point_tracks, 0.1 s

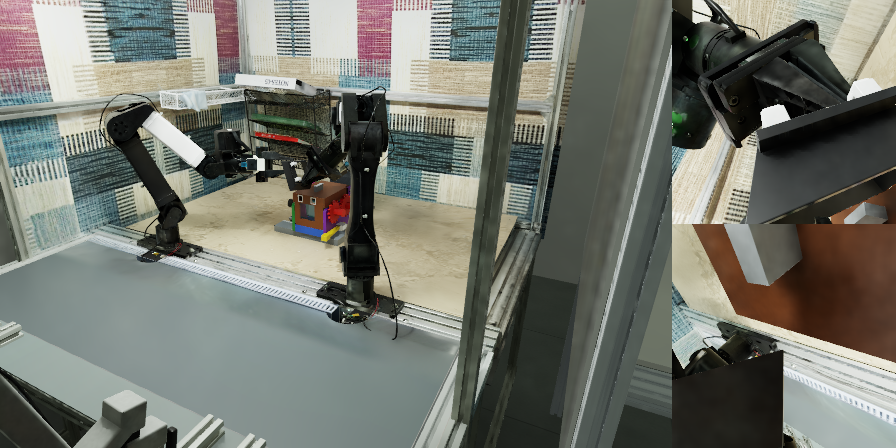R -84 -117 1311, -68 63 37, 53 78 -34, 3. L -134 -168 1338, 98 5 -19, -2 99 14, 25. Camera 576, 0 -93 -37
0: (335.2, 152.6, 1.267)
1: (303.7, 179.0, 1.315)
2: (307.9, 185.1, 1.307)
10: (249.2, 164.0, 1.362)
11: (288.9, 173.1, 1.342)
12: (289.1, 157.1, 1.335)

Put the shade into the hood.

0: (335.2, 152.6, 1.267)
1: (303.9, 179.4, 1.315)
2: (307.6, 184.7, 1.308)
10: (250.7, 161.4, 1.358)
11: (290.8, 169.5, 1.338)
12: (290.4, 153.2, 1.331)
